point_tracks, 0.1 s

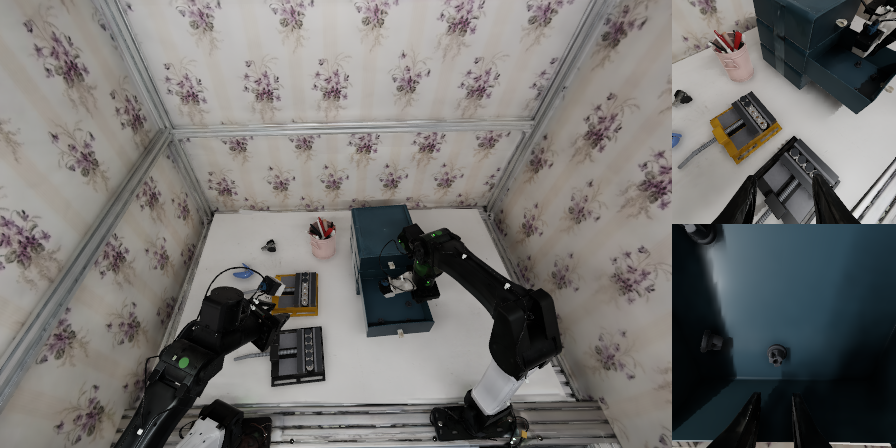R 233 205 858, 6 66 75, -9 -74 66, 24. L -135 208 707, 49 -6 87, 79 45 -41, 39. Camera 904, -2 -66 -75
0: (424.7, 273.6, 0.768)
1: (420.0, 303.2, 0.844)
2: (415.9, 289.4, 0.872)
10: (238.9, 331.7, 0.603)
11: (287.5, 320.0, 0.695)
12: (269.3, 305.5, 0.719)

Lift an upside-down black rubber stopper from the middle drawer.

0: (416.0, 276.0, 0.775)
1: (412.4, 305.5, 0.849)
2: (407.6, 291.7, 0.879)
10: (238.9, 331.7, 0.603)
11: (287.5, 320.1, 0.695)
12: (269.3, 305.5, 0.719)
